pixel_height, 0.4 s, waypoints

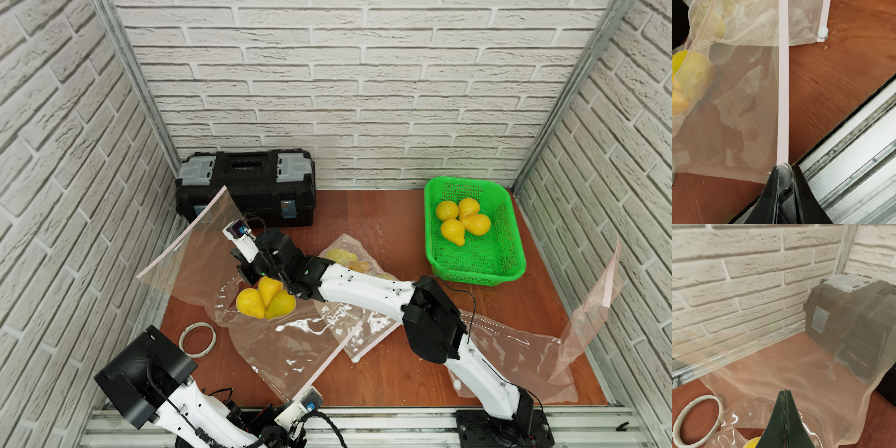R -241 690 470, -81 33 48, 51 1 86, 0. L -96 831 162, 19 70 69, 71 39 -58, 12. Camera 883, 0 78 63, 100 0 0

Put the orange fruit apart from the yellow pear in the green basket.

R246269186495492488569 L291408052500500500496
